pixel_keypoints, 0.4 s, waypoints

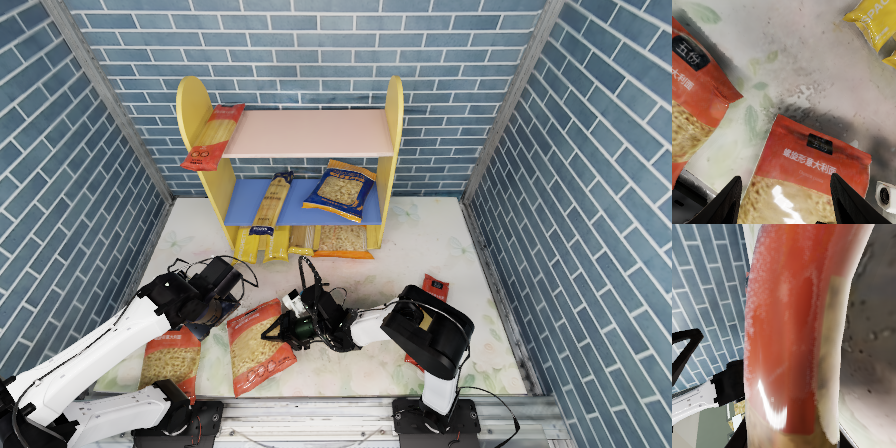R -168 292 793, -91 34 24, 41 63 66, 34. L -287 219 757, -11 35 93, 68 -65 33, 65. Camera 881, 0 -64 -77

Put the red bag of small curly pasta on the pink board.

R513636439469611482470618454 L394632504439583467417634541
